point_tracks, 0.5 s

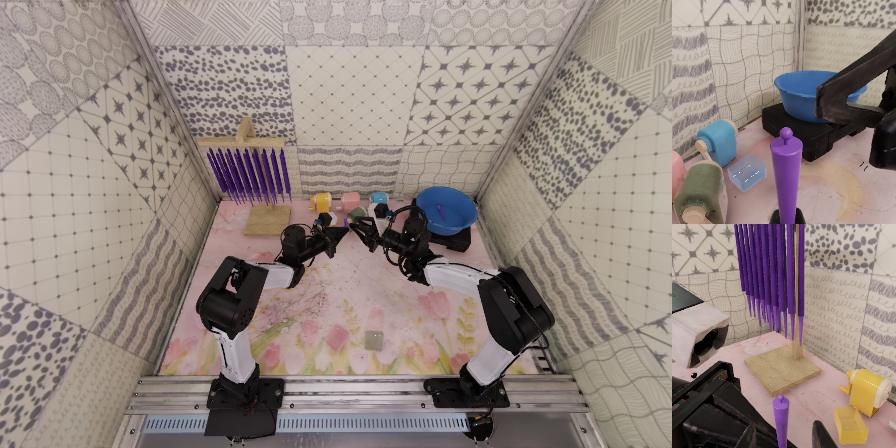R 60 -2 823, -84 -41 36, 54 -65 54, 28. L 28 20 875, 83 -42 37, 56 63 -54, 4. Camera 881, 0 -63 -77
0: (392.3, 240.3, 0.780)
1: (351.9, 228.4, 0.810)
2: (359.9, 218.2, 0.836)
10: (312.6, 247.0, 0.831)
11: (346.9, 232.7, 0.869)
12: (342.7, 227.9, 0.882)

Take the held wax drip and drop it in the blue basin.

0: (379.0, 237.4, 0.801)
1: (340.1, 226.0, 0.831)
2: (348.3, 216.0, 0.857)
10: (312.5, 247.1, 0.831)
11: (346.5, 232.4, 0.870)
12: (343.0, 228.3, 0.880)
